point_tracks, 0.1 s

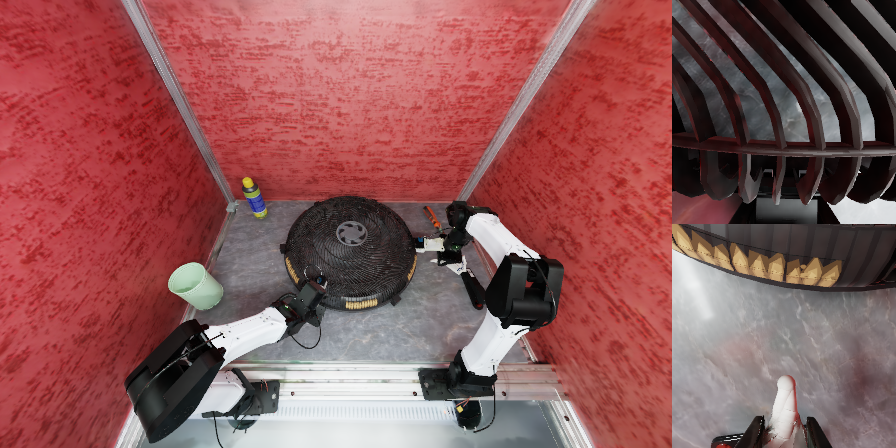R 380 132 793, -1 64 77, 24 -75 62, 21. L -71 291 768, 21 21 95, 90 33 -27, 27. Camera 797, 1 -63 -77
0: (455.1, 241.3, 0.700)
1: (441.1, 265.1, 0.780)
2: (440.4, 255.6, 0.806)
10: (304.1, 312.6, 0.653)
11: (321.9, 309.6, 0.761)
12: (310.1, 303.8, 0.774)

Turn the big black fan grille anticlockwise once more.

0: (455.0, 241.4, 0.701)
1: (440.8, 262.7, 0.787)
2: (440.5, 258.1, 0.799)
10: (308.8, 313.8, 0.647)
11: (320.0, 306.2, 0.763)
12: (311.6, 304.9, 0.766)
